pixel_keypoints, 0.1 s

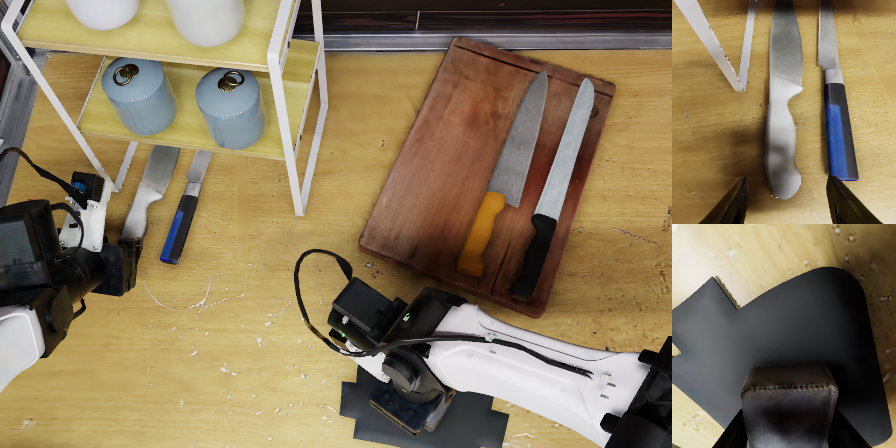R 98 210 819, 7 45 89, 59 -74 33, 50. L -292 25 885, 15 -30 94, 98 13 -11, 53. Camera 855, -4 -44 -90

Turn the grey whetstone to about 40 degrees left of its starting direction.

R580715500568765509580738493 L234579500310534500254523500
